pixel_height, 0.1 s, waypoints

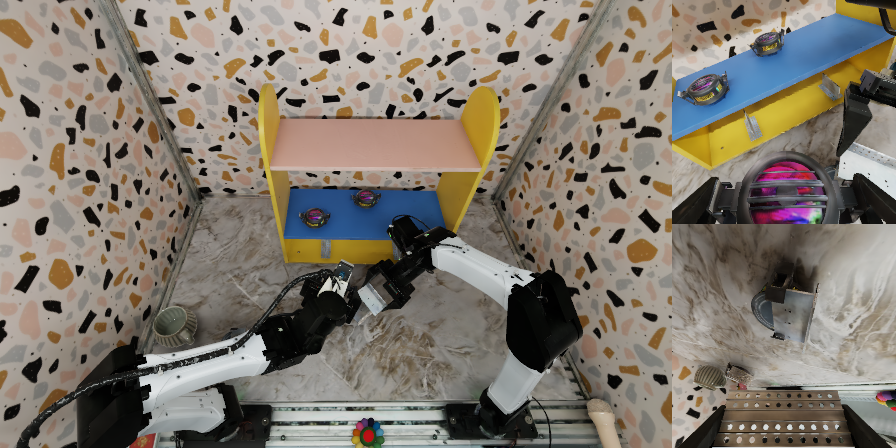R 112 754 383, -54 83 -14, 62 28 -73, 75. L 11 665 373, 30 37 88, 90 20 -39, 86. Camera 880, 1 77 64, 100 -1 0

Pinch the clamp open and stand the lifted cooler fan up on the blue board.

R384293121494510513493 L346257230504484486493
